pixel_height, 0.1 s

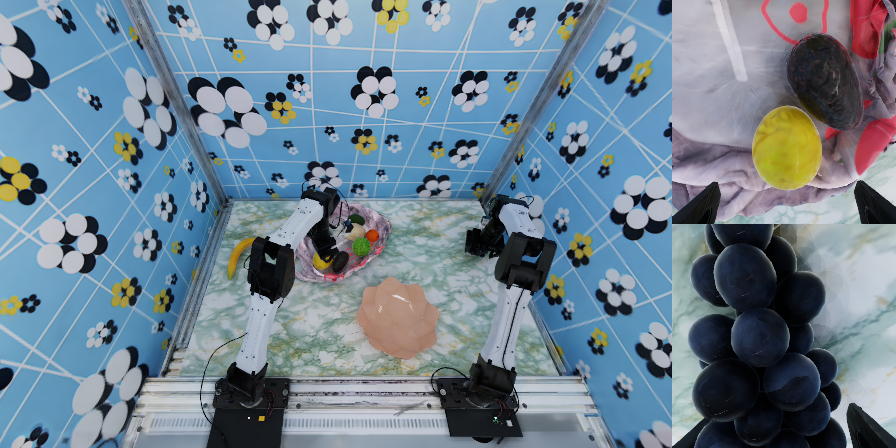R 528 862 573, 0 100 -2, 95 0 -32, 81. L -53 797 541, 0 100 -1, 45 -1 -89, 93. Camera 888, 0 77 64, 100 1 0

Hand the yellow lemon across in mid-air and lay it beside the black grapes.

R480251037500500500501 L323255063499500500501
